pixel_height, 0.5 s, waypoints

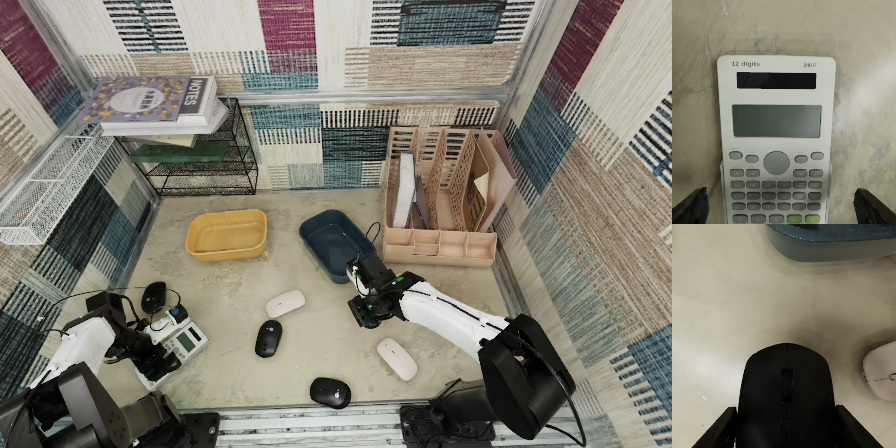R 68 795 371, -20 93 32, 86 1 50, 59. L -431 830 269, 17 97 16, 74 -2 -67, 92. Camera 875, -1 78 63, 100 1 0

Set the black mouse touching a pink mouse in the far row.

R366304071508550500459 L170356017501500501501
